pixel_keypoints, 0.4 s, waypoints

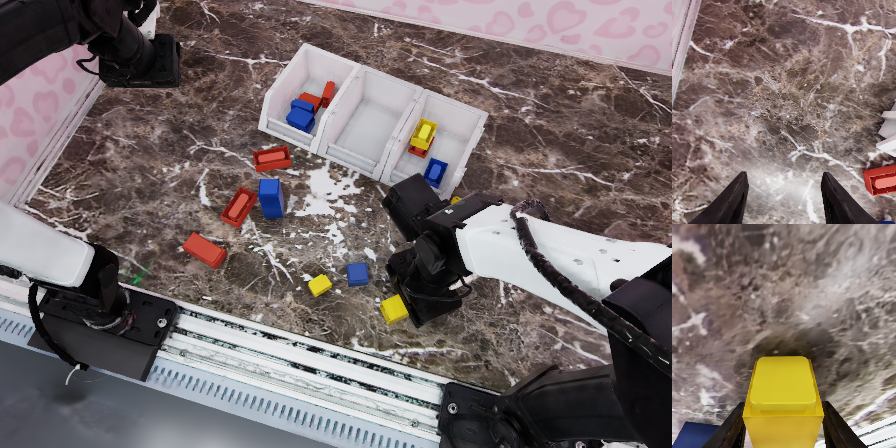R 112 120 715, -13 49 86, 41 82 -41, 53. L -279 -228 733, -1 4 100, 100 -2 1, 51. Camera 714, 1 -43 -90

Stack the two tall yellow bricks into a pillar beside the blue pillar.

R596570499563588498583646501 L291237500348285500300285500
